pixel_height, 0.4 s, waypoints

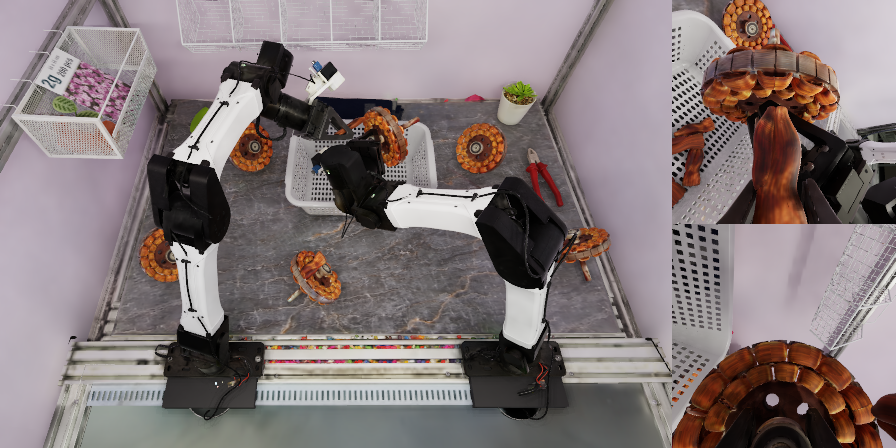R 70 653 596, 30 15 94, -20 -96 22, 31. L 6 612 577, 88 48 -6, 35 -71 -61, 26. Camera 872, -1 86 51, 100 2 0

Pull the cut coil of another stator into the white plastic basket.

R377144220501500503469 L329125282501499500493
